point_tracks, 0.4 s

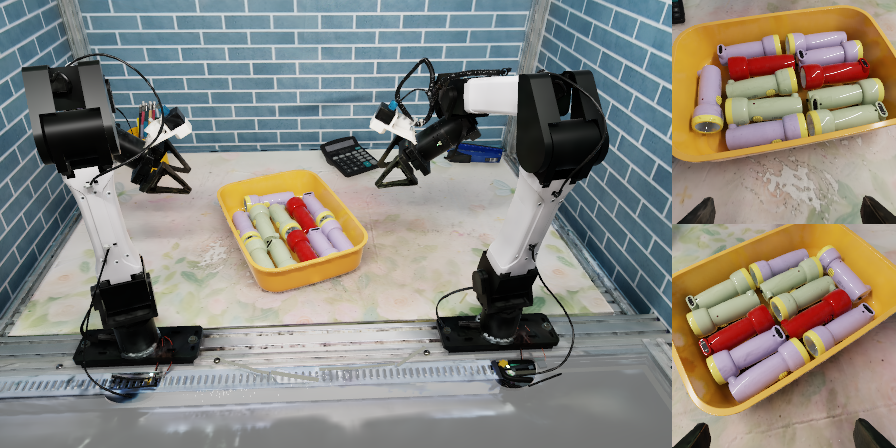R 92 -102 991, -78 46 42, 12 -55 83, 79. L -294 -89 974, 76 41 50, 23 56 -80, 80. Camera 664, 1 -82 -57
0: (435.3, 140.1, 0.940)
1: (381.7, 184.7, 0.950)
2: (383.8, 161.3, 1.032)
10: (124.2, 148.0, 0.913)
11: (184.1, 191.0, 0.934)
12: (184.7, 166.1, 1.014)

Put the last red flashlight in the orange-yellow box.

done
